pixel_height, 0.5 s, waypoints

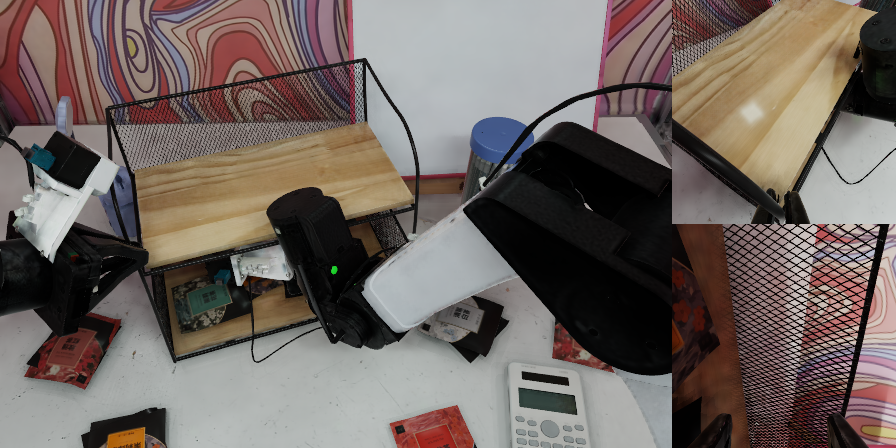R -63 505 498, -30 36 88, -11 -93 34, 53. L -195 384 339, 58 50 64, 75 -1 -66, 4. Camera 572, -1 71 70, 100 2 0

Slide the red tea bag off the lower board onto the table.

R294233048497500497499 L130255188501499501497
